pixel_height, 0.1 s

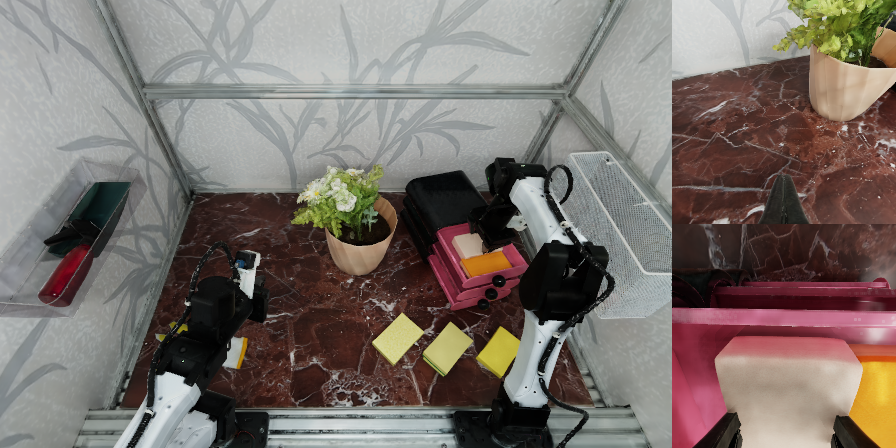R 380 725 540, -3 100 4, 26 5 -97, 57. L -168 675 394, 27 43 86, 95 -1 -30, 0. Camera 882, 0 77 64, 100 0 0

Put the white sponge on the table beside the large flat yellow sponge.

R488237197503500499495 L261281208
